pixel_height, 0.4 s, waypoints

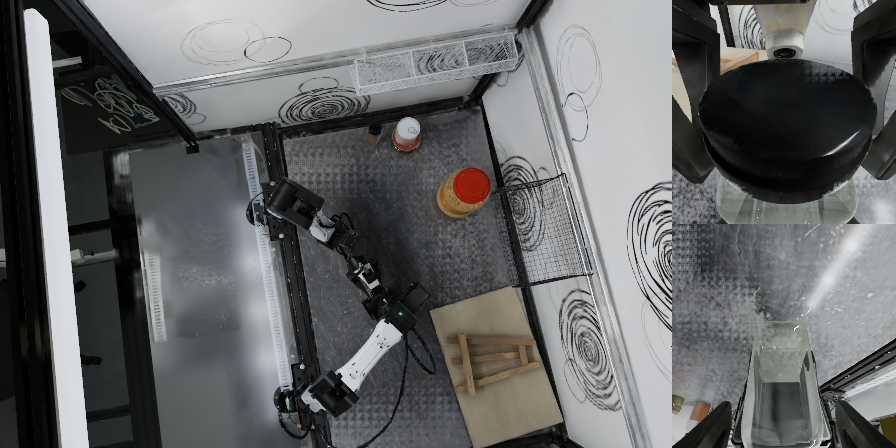R 129 1399 10, -23 91 33, -85 -2 -53, 69. L 124 1445 20, 51 26 -82, -85 0 -53, 43. Camera 1537, 0 99 16, 100 0 0

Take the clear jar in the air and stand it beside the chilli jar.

R392314166484501488501 L375287094500498500457
